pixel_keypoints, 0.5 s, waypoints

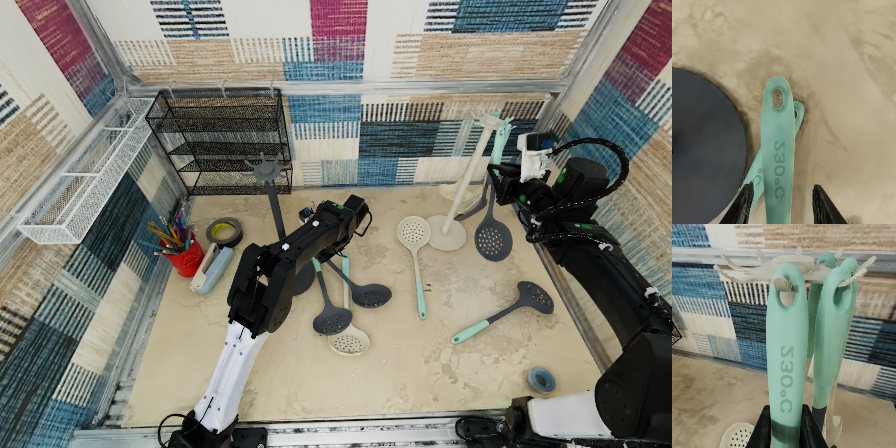R 360 -125 695, -30 -62 73, 95 -22 20, 17. L -43 76 899, -30 31 90, 73 -53 43, 38. Camera 795, -1 -63 -78

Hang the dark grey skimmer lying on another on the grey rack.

R713452530660413507665409505 L496526515494534514477553510
